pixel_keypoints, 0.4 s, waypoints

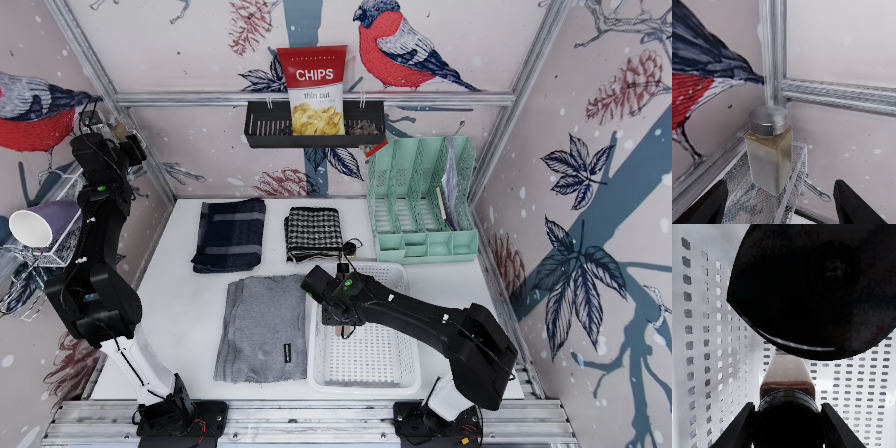R 18 234 826, 0 35 94, 100 0 0, 43. L -569 -218 819, -39 -67 63, 92 -30 25, 71. Camera 896, 0 -63 -77

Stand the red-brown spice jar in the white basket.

R508627500496633500517633500 L270404487290356476253366478
